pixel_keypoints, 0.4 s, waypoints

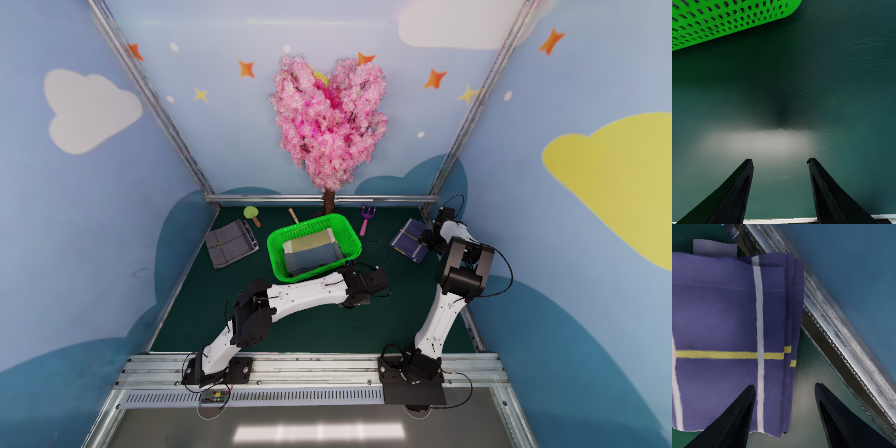R 427 104 919, 13 40 91, 80 50 -33, 59. L 61 265 731, 3 39 92, 99 -12 1, 60. Camera 805, 1 -65 -76

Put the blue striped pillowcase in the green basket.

R601516496585519501603535496 L519604511529604509506609509
